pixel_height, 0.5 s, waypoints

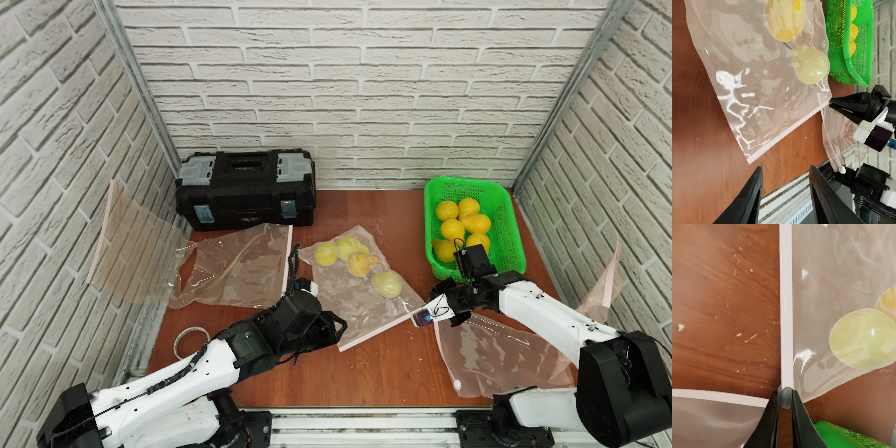R 235 804 382, -46 86 21, -41 -41 81, 11. L 0 738 303, 60 68 42, 75 -66 1, 40. Camera 883, 0 78 63, 100 0 0

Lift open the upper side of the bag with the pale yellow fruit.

R430309045506500494489 L359339102502487524460
